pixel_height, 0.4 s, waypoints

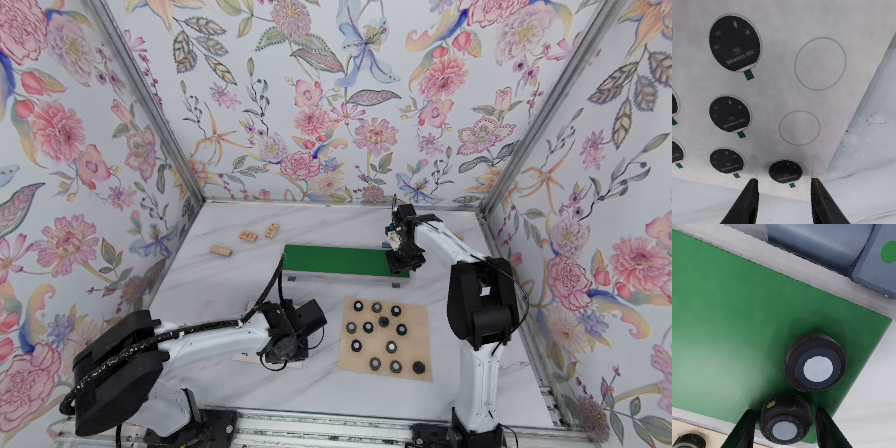R 192 755 462, -3 99 11, 96 0 30, 41. L -125 779 224, -1 99 10, 99 0 12, 37. Camera 809, -1 76 65, 100 1 0

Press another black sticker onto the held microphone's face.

R401270090501501502508 L291354025500500499499
